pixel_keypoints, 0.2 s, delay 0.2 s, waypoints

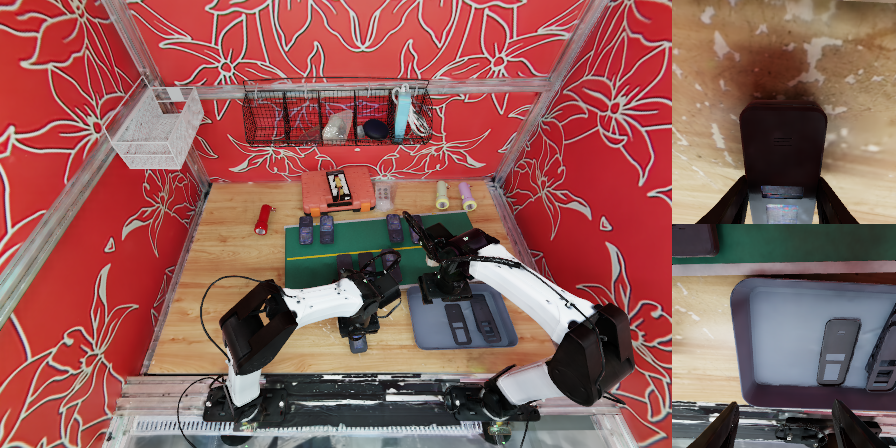R 264 195 781, 2 62 79, 100 -8 3, 68. L 56 292 834, 0 59 81, 99 -11 8, 47. Camera 864, -2 -61 -79

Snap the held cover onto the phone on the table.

R614578501582614500619610501 L523635508535656508503662504
